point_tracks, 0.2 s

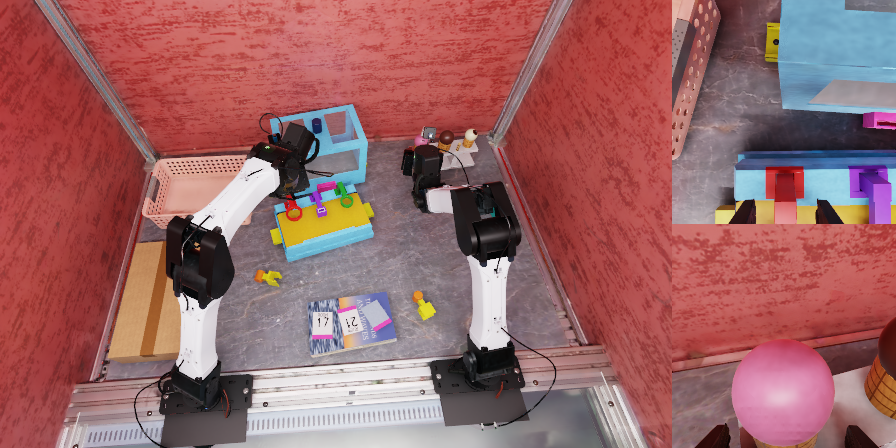R 253 -216 1066, 13 -64 76, 99 11 -8, 57. L -130 -101 940, -13 6 99, 95 -27 14, 29. Camera 887, -2 -53 -85
0: (423.0, 173.2, 0.975)
1: (408.0, 150.5, 1.069)
2: (434.0, 153.0, 1.063)
10: (286.0, 176.9, 0.821)
11: (295.5, 183.3, 0.944)
12: (277.4, 188.0, 0.937)

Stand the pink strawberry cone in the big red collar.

0: (422.8, 172.0, 0.982)
1: (406.8, 150.0, 1.077)
2: (433.0, 151.8, 1.071)
10: (285.8, 176.9, 0.821)
11: (295.7, 183.3, 0.944)
12: (277.2, 188.0, 0.937)
